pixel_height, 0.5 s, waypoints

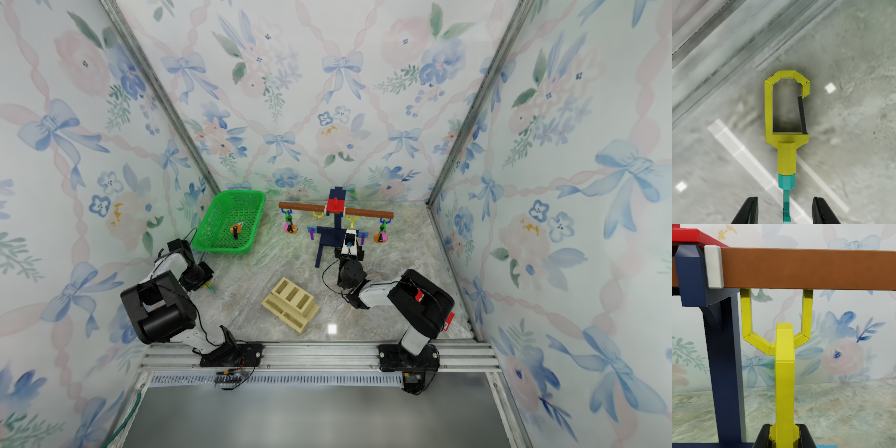R 57 658 480, 14 -12 98, 99 -2 -14, 12. L -532 837 371, -15 98 13, 63 0 78, 31. Camera 898, 0 78 63, 100 0 0

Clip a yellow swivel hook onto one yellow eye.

R350233242501497502488 L204283060499500499501
